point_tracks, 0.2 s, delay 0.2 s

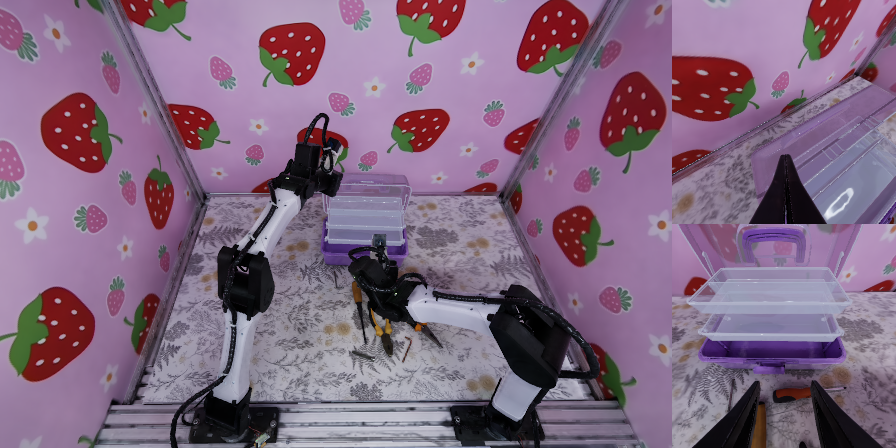R 108 103 891, 3 -37 93, 100 3 -2, 53. L 0 -140 951, 47 -22 85, 83 42 -35, 0. Camera 880, -1 -64 -77
0: (378.7, 284.7, 0.780)
1: (361.6, 260.7, 0.892)
2: (387.8, 261.5, 0.891)
10: (314.6, 181.3, 0.849)
11: (338.9, 178.2, 0.948)
12: (333.3, 175.7, 0.955)

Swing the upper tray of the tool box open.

0: (398.6, 256.2, 0.765)
1: (380.9, 241.4, 0.883)
2: (401.9, 241.9, 0.881)
10: (313.7, 186.2, 0.863)
11: (336.4, 185.6, 0.965)
12: (330.9, 183.2, 0.972)
